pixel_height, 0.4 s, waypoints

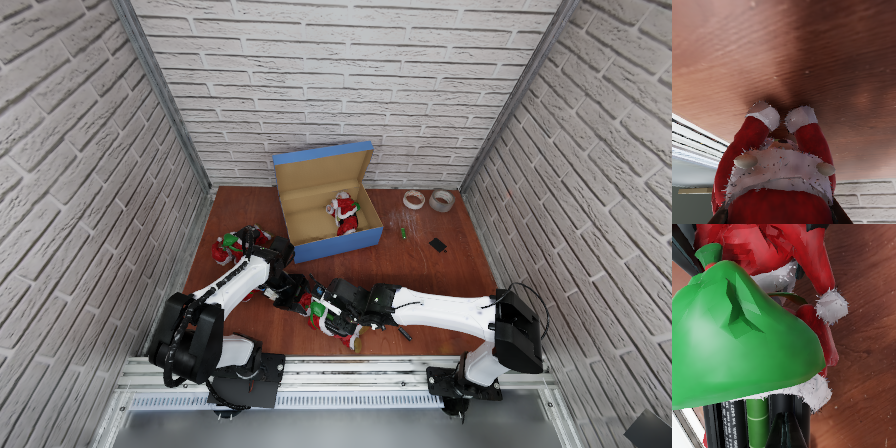R 40 787 275, -32 91 26, 45 -10 89, 3. L -58 796 303, 55 82 -17, 30 0 95, 46. Camera 886, 3 79 61, 100 -4 0

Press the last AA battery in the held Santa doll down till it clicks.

R338316082499498496501 L306304091501500500497
